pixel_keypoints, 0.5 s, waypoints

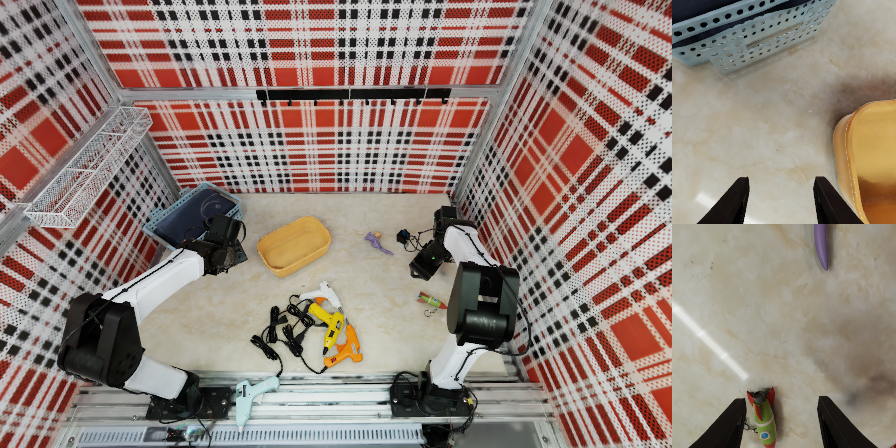R 258 138 907, -18 50 85, 65 -59 48, 52. L -323 100 892, -18 12 98, 88 -43 22, 44. Camera 881, 0 -64 -77

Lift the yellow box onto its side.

R623569437597609436608579447 L402518525423541505403556501
